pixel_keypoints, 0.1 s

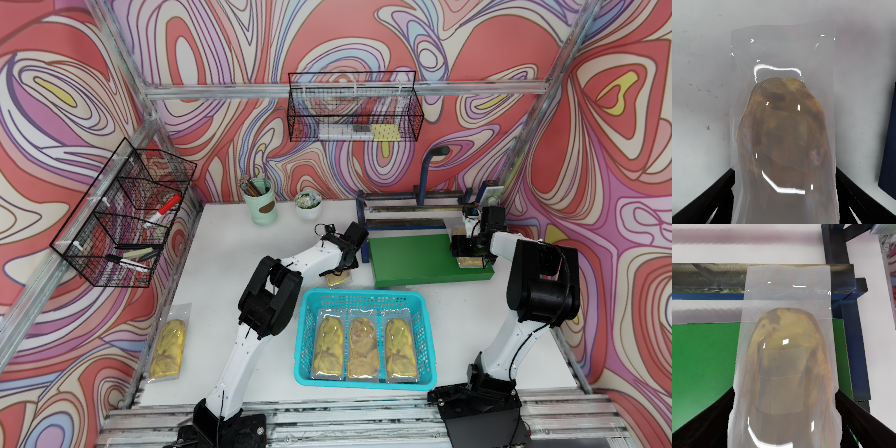R 411 75 1017, -1 12 99, 100 -1 1, 72. L -5 129 1032, -13 22 97, 96 -21 18, 77. Camera 880, -1 -66 -75

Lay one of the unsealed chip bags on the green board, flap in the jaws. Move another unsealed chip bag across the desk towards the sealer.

R644525506618526506634525506 L504553500507556496490562504
